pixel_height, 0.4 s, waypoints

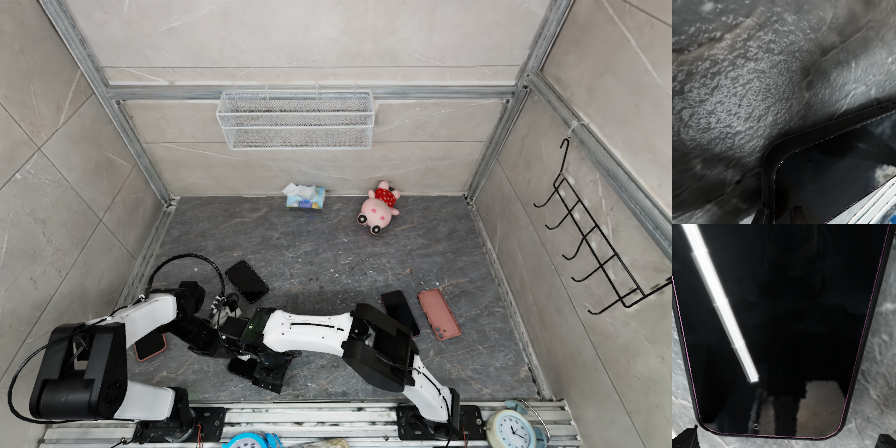R -137 856 234, 3 100 -2, 28 1 96, 81. L -277 864 271, 52 84 -18, 80 -55 -25, 12. Camera 888, 0 77 64, 100 0 0

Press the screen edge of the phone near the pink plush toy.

R282368032500500500501 L229355021500500501499
